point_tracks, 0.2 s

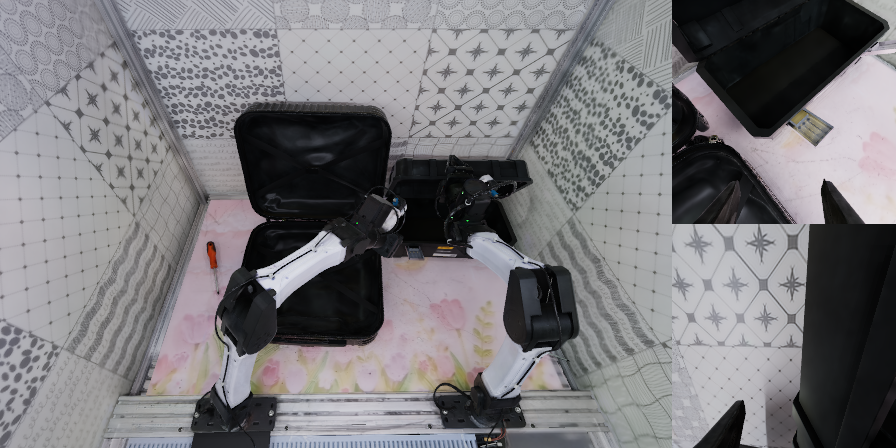R 327 -161 876, 3 -81 59, 1 59 81, 64. L 150 35 843, 54 3 84, 71 53 -47, 54. Camera 895, 0 -62 -78
0: (458.0, 199.6, 0.805)
1: (453.7, 156.9, 0.842)
2: (445.0, 178.6, 0.910)
10: (370.8, 236.6, 0.742)
11: (400.7, 243.9, 0.826)
12: (379.6, 229.4, 0.861)

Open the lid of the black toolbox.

0: (456.0, 181.0, 0.820)
1: (449.6, 143.9, 0.875)
2: (442.3, 168.3, 0.935)
10: (339.2, 234.0, 0.747)
11: (366.7, 243.6, 0.842)
12: (344.4, 231.9, 0.872)
